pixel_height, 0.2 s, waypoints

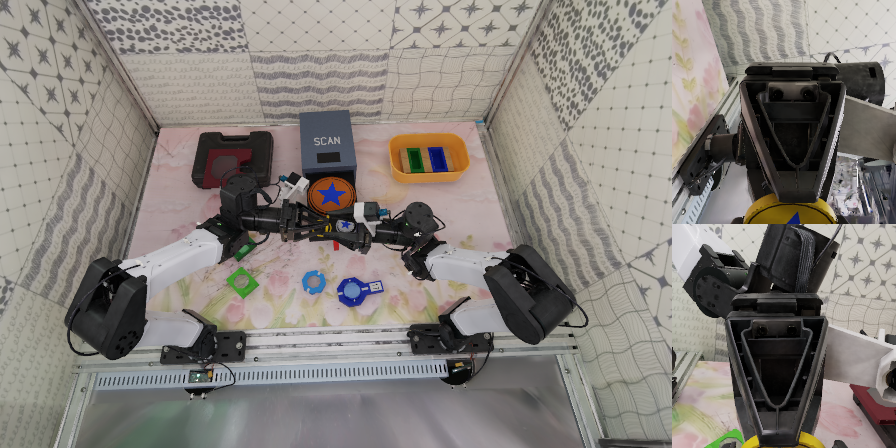R -10 691 388, -99 -10 7, 9 -15 98, 40. L -29 692 388, 99 10 -6, 9 -98 -15, 40. Camera 941, 0 87 49, 100 0 0

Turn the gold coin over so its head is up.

R331225250500500500494 L322225249500500500494
